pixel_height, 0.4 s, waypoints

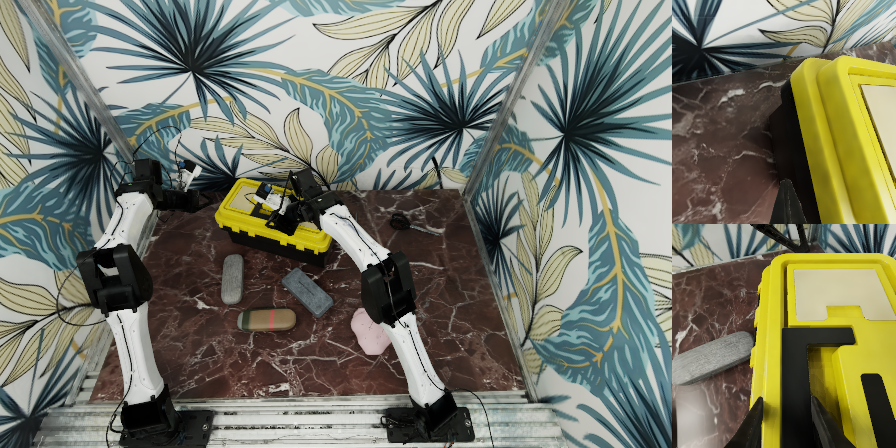R -180 747 571, -75 62 24, 30 0 95, 34. L -382 770 661, 59 64 49, 80 -40 -44, 0. Camera 925, 0 80 60, 100 0 0

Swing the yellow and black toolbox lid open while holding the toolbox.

R272218178500531500489 L208210129482494457500
